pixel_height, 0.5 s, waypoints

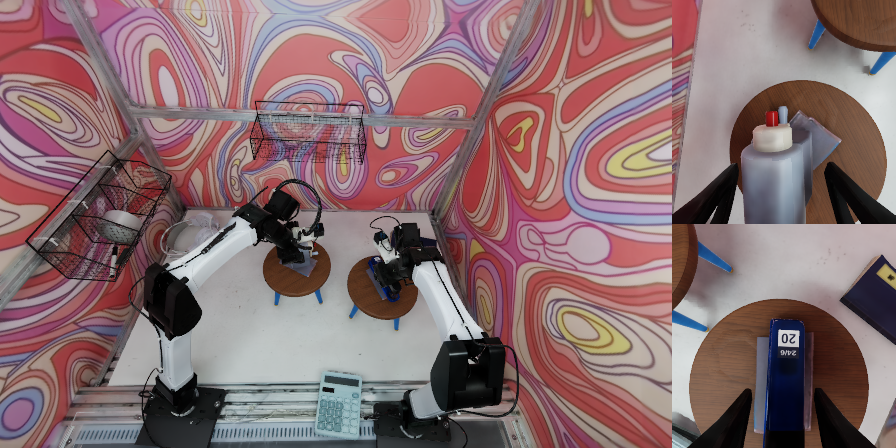R 177 734 458, -18 90 40, 91 -1 42, 56. L -91 708 525, 37 89 28, 22 20 -95, 79. Camera 915, 3 74 67, 100 -4 0

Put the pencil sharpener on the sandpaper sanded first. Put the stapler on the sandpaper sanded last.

R394277234505501501501 L287247260505500497501
